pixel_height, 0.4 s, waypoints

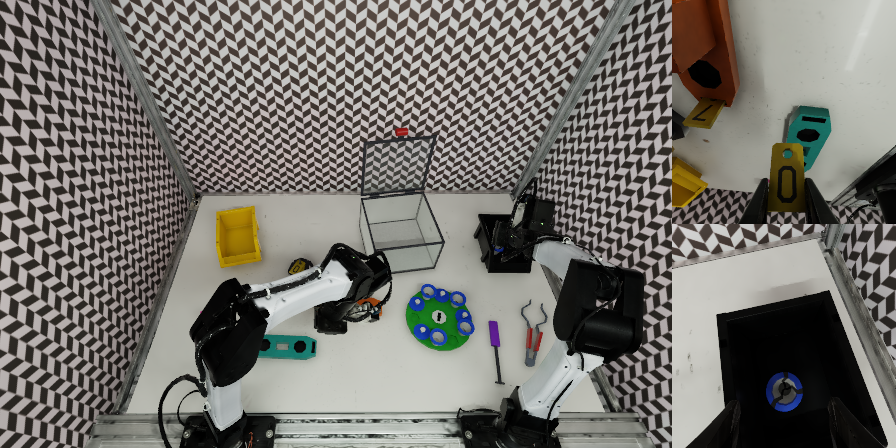R 481 777 593, 16 72 68, 97 0 -23, 59. L -43 776 335, -32 94 7, 4 9 -100, 25. Camera 886, -1 77 63, 100 1 0

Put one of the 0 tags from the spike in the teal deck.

R508234110500500500501 L317334086493502513496
